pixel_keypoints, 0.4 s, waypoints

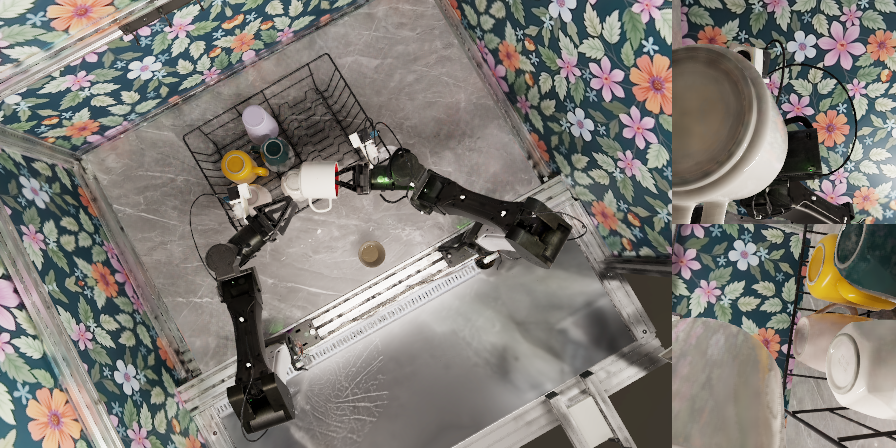R -3 -110 1017, -98 -2 18, 18 -22 96, 6. L -103 -43 934, 74 -67 4, -1 -8 -100, 92. Camera 1216, 0 -5 -100

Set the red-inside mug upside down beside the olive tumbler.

R550428478497428466498426460 L413526500450466496456476503
